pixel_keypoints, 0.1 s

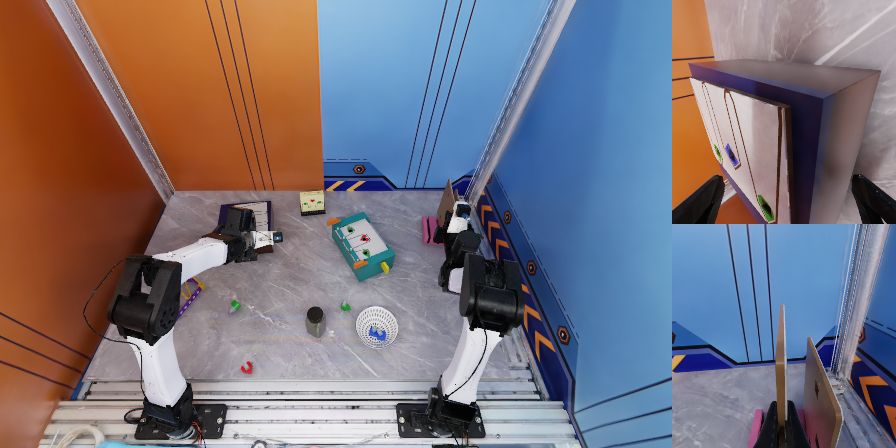R 350 -27 974, 10 -75 65, 99 8 -7, 5. L -282 42 1019, -8 -7 99, 6 100 7, 91. Camera 879, 0 -65 -76

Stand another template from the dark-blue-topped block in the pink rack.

R618535504610487503616488503 L405527500415547500412492500
